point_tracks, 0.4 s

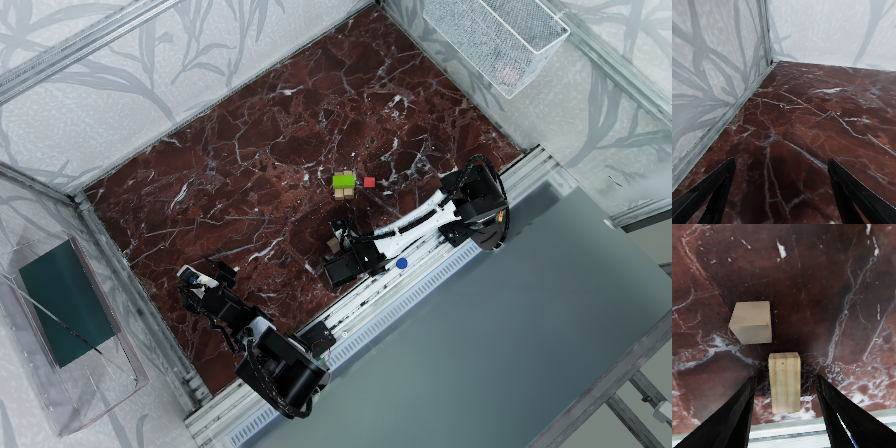R 52 89 1059, -12 5 99, 84 -53 13, 58. L -357 135 994, -74 -42 53, 59 -78 21, 92. Camera 1064, 0 -26 -96
0: (363.3, 258.5, 0.940)
1: (343.0, 264.5, 1.054)
2: (366.8, 249.0, 1.064)
10: (224.5, 301.1, 0.931)
11: (211.4, 259.2, 1.006)
12: (182.1, 294.4, 0.982)

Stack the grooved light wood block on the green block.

0: (363.6, 257.8, 0.937)
1: (349.1, 260.3, 1.053)
2: (360.3, 252.9, 1.058)
